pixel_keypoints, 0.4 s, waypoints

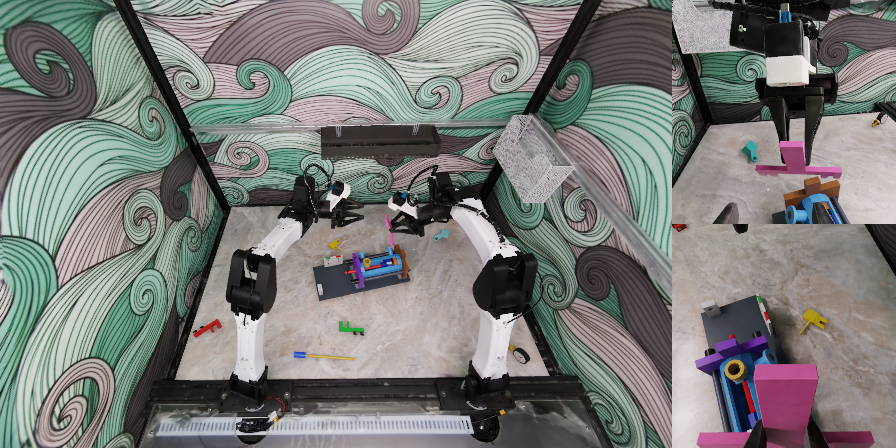R 184 8 869, -77 33 55, 16 -74 65, 21. L 75 -39 842, 100 5 2, -3 81 -59, 42. Camera 905, -2 -64 -77

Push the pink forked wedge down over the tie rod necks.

R586478507548497500548490483 L485478500524491503524472497
